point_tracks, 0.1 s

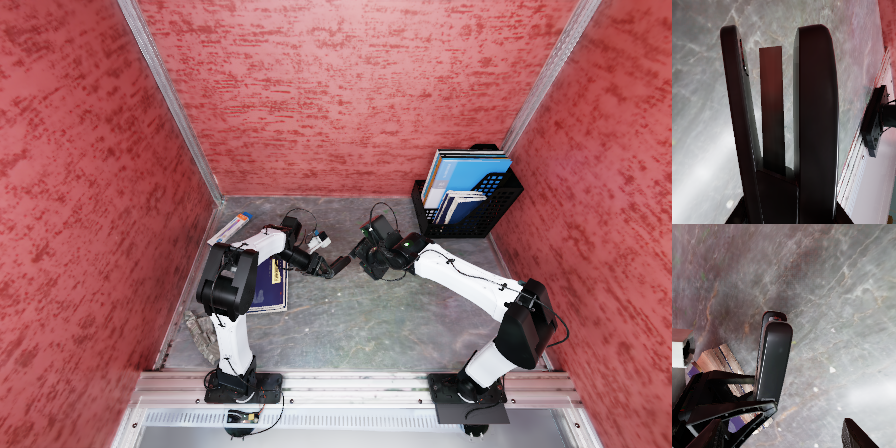R 70 112 820, -39 23 89, 69 72 12, 60. L -28 163 882, 78 51 36, 49 -14 -86, 36. Camera 883, 1 -63 -78
0: (380.4, 256.2, 0.713)
1: (350.2, 251.7, 0.815)
2: (368.1, 270.2, 0.824)
10: (296.5, 257.0, 0.839)
11: (331.3, 274.5, 0.858)
12: (323.4, 274.1, 0.906)

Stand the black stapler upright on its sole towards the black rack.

0: (376.8, 259.3, 0.717)
1: (347.9, 253.1, 0.821)
2: (363.0, 274.0, 0.826)
10: (300.3, 257.4, 0.827)
11: (336.7, 272.7, 0.841)
12: (330.8, 273.5, 0.881)
